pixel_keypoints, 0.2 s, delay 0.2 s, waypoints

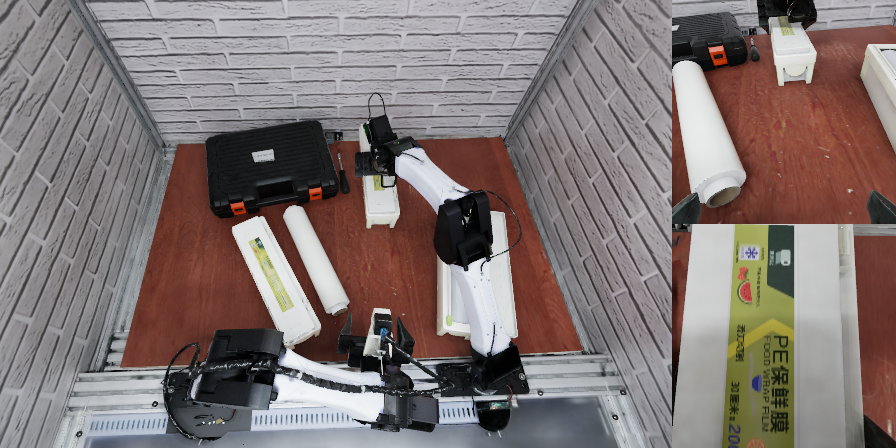R 123 -169 1039, -2 -5 100, 100 -4 2, 97. L 81 206 738, 6 -63 78, 100 8 -1, 97. Camera 878, 1 -51 -86

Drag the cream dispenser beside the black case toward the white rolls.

R547408501520417501561416501 L541726499568649500510642499
